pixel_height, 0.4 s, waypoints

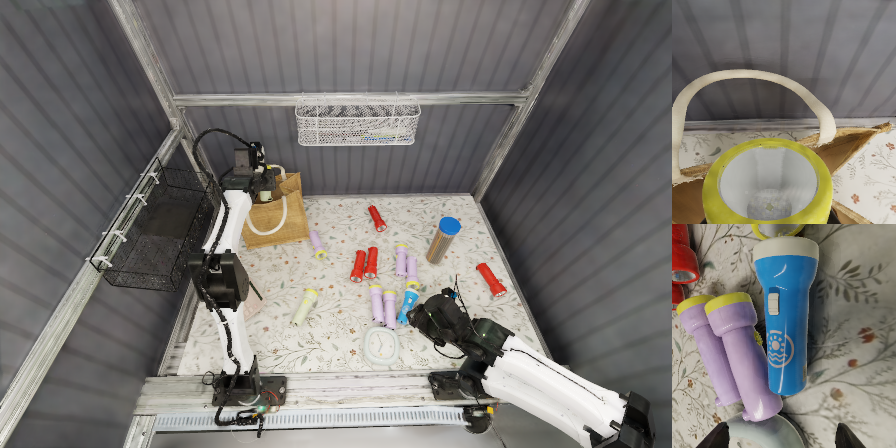R 232 818 285, -31 82 48, 77 51 -39, 54. L -248 630 708, 1 59 81, 100 -2 0, 42. Camera 903, -1 78 62, 100 1 0

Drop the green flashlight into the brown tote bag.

R418321081499501496499 L263177279506499502458
